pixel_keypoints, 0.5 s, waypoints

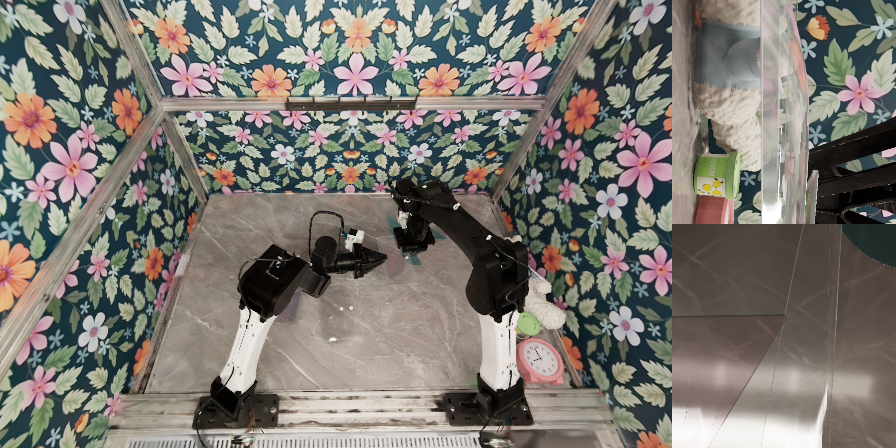R 213 86 906, 1 63 77, 99 -10 7, 21. L 138 102 915, 99 -9 9, 2 -65 -76, 8. Camera 902, -1 -62 -78

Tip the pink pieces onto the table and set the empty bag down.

R598505509570542494580543503 L507557499547548503546554496
